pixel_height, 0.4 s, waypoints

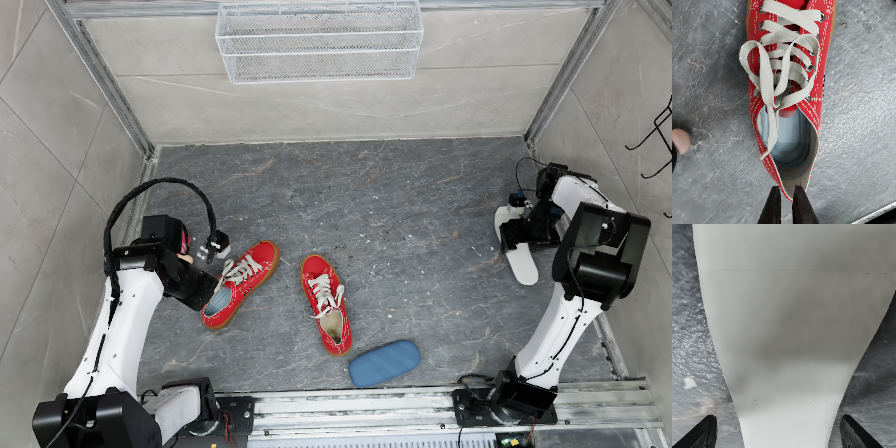R 452 876 470, -3 100 -6, 100 3 7, 74. L -274 773 317, 13 97 21, 86 0 -52, 10. Camera 900, 0 85 53, 100 1 0

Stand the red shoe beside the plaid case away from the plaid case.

R510240106509442515494 L206291127500500500499
